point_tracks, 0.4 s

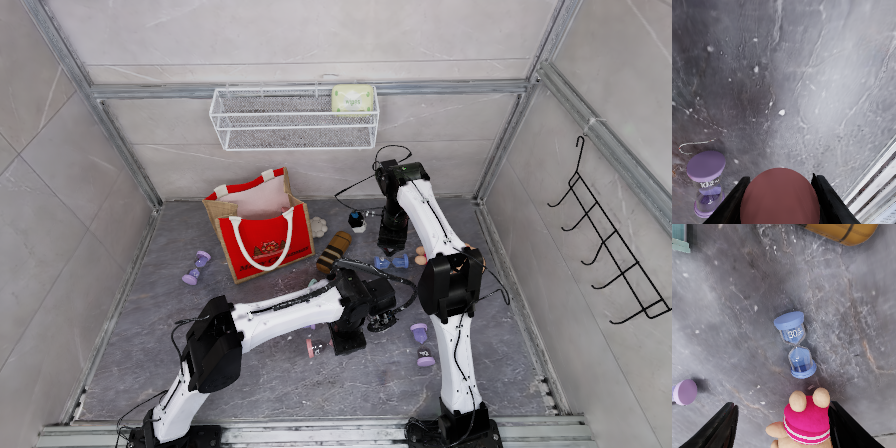R 148 48 922, 1 61 79, 19 -78 60, 65. L 18 280 815, -4 63 78, 26 76 -60, 42. Camera 897, -1 -64 -77
0: (396.5, 213.6, 0.827)
1: (389.4, 255.0, 0.897)
2: (392.4, 229.4, 0.948)
10: (346.8, 320.8, 0.722)
11: (347.2, 354.2, 0.796)
12: (340.0, 329.1, 0.833)

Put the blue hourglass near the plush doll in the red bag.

0: (385.6, 218.9, 0.883)
1: (384.1, 258.9, 0.947)
2: (379.2, 234.7, 1.003)
10: (329.3, 293.2, 0.692)
11: (334.8, 315.8, 0.789)
12: (331.0, 308.3, 0.799)
